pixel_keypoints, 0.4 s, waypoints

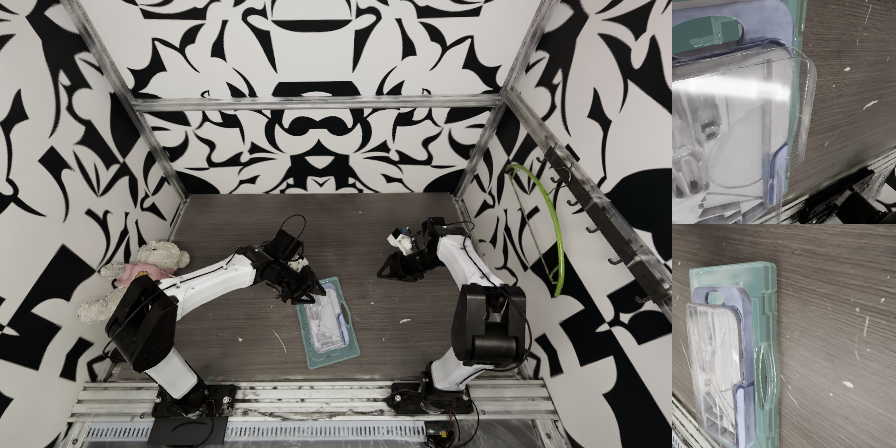R 145 148 842, -66 42 62, 74 24 62, 39. L -54 204 827, 64 54 55, 75 -58 -32, 35. Camera 889, 0 -62 -78

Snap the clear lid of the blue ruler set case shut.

L451578508489596509473612512
